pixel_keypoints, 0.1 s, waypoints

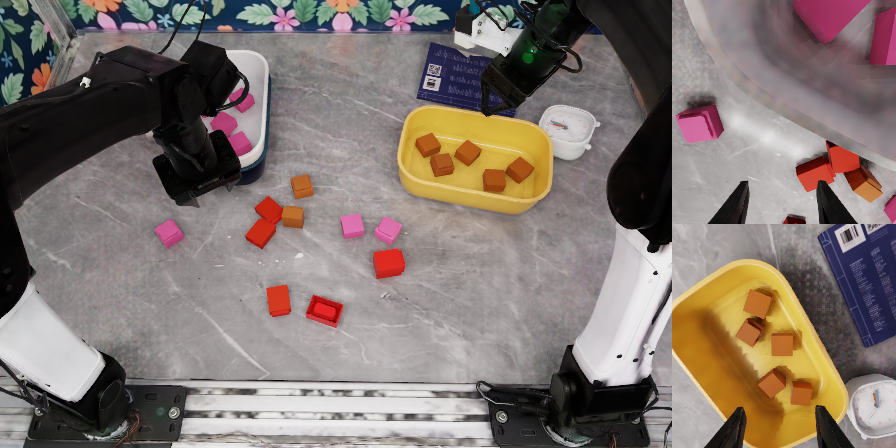R 240 -186 717, -16 34 93, 70 -62 35, 49. L -187 -48 725, -1 41 91, 87 -45 21, 49. Camera 701, -1 -48 -88

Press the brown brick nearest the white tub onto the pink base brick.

R706232500645334499674295502 L443368529470412529423431534
